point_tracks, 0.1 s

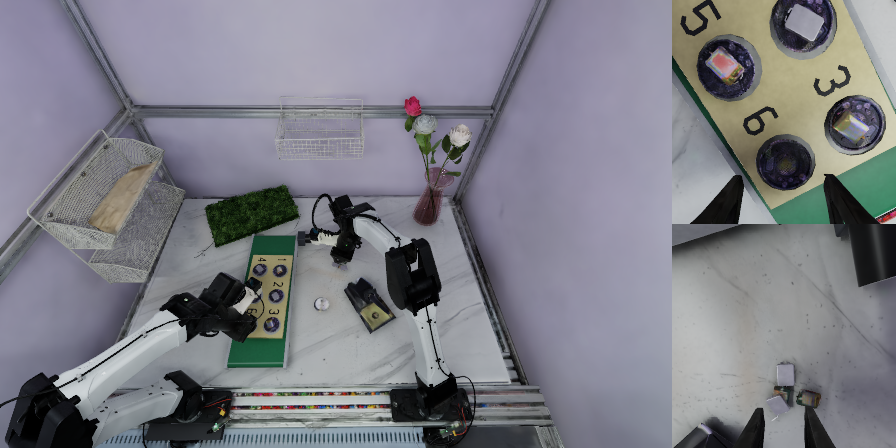R 9 108 993, -25 55 80, 28 -75 60, 27. L -253 271 827, 16 38 91, 86 40 -32, 57. Camera 897, 0 -63 -77
0: (348.8, 238.1, 0.898)
1: (336.7, 262.5, 0.979)
2: (340.6, 250.9, 1.007)
10: (222.3, 318.1, 0.718)
11: (255.2, 329.1, 0.815)
12: (234.0, 315.0, 0.839)

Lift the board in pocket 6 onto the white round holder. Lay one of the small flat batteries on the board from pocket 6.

0: (347.7, 239.7, 0.915)
1: (334.9, 264.0, 0.994)
2: (338.2, 252.5, 1.023)
10: (224.4, 318.0, 0.723)
11: (256.8, 329.2, 0.820)
12: (235.6, 315.0, 0.845)
